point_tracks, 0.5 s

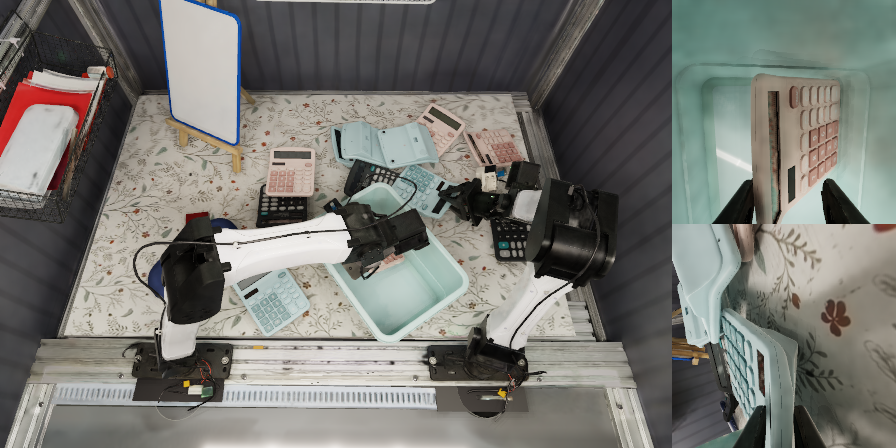R 269 -66 979, -68 -20 71, 44 66 61, 17. L 60 57 831, 4 8 100, 80 -60 1, 43. Camera 870, 0 -46 -89
0: (491.6, 205.5, 0.894)
1: (443.0, 192.1, 0.968)
2: (447.0, 202.5, 0.990)
10: (366.4, 250.4, 0.712)
11: (376.5, 242.2, 0.832)
12: (352.4, 260.3, 0.831)

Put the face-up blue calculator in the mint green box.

0: (497.7, 201.7, 0.867)
1: (449.0, 190.0, 0.948)
2: (451.3, 196.0, 0.960)
10: (367.6, 250.1, 0.696)
11: (377.1, 243.5, 0.817)
12: (352.1, 261.6, 0.814)
